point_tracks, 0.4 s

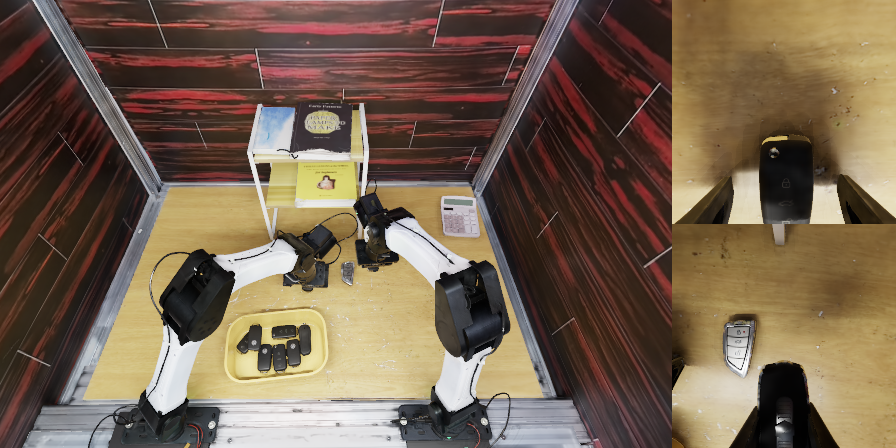R 98 101 919, -4 41 91, 99 -8 7, 32. L -81 163 981, 1 40 92, 100 4 -2, 71. Camera 891, 1 -62 -79
0: (378.9, 245.9, 0.809)
1: (362.8, 262.2, 0.917)
2: (381.6, 260.5, 0.921)
10: (304.1, 269.1, 0.871)
11: (323.7, 281.2, 0.980)
12: (292.2, 279.9, 0.982)

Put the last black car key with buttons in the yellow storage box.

0: (378.9, 245.9, 0.809)
1: (364.9, 261.9, 0.918)
2: (379.5, 260.7, 0.921)
10: (304.1, 269.3, 0.872)
11: (323.2, 281.5, 0.980)
12: (292.8, 280.2, 0.983)
